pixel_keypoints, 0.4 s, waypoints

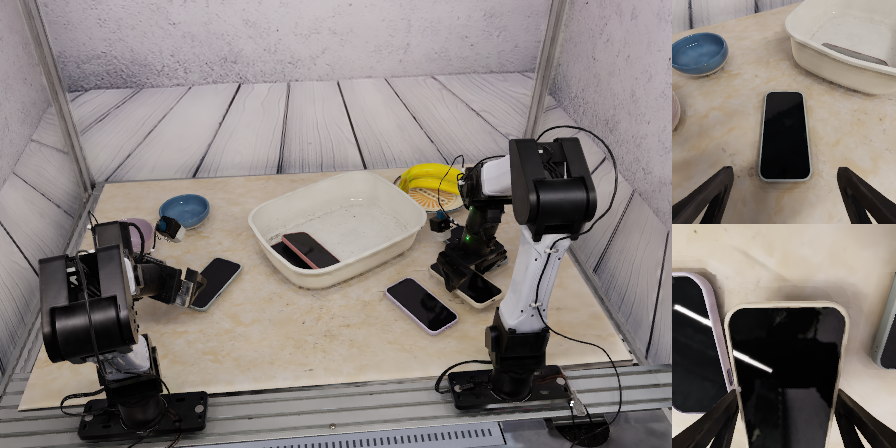R 263 109 1213, -7 76 65, 82 -33 47, 76. L -300 102 1155, 36 2 93, 90 24 -36, 86. Camera 865, -1 -80 -60

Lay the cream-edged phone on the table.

R641526514619596524638581508 L305584500370590499324567501
